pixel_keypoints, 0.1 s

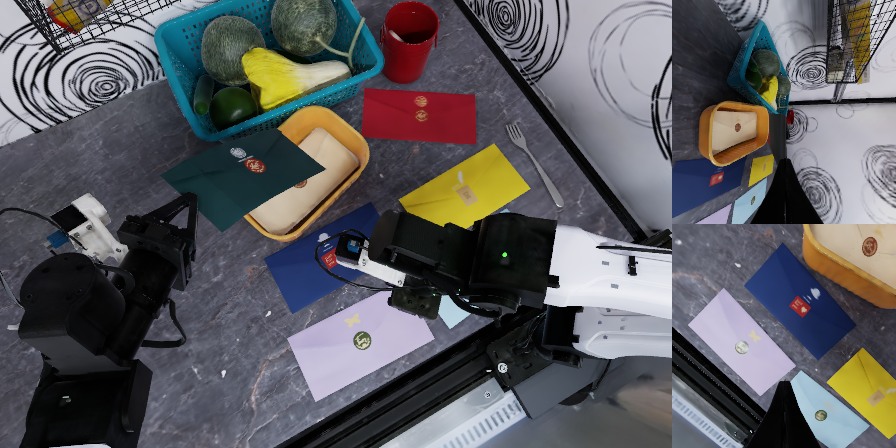R 83 79 624, -31 19 93, 28 -92 28, 0. L -178 -25 517, 23 -78 58, 24 -54 -81, 2. Camera 743, 0 -30 -96

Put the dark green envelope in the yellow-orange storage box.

L335573579377458591376471580
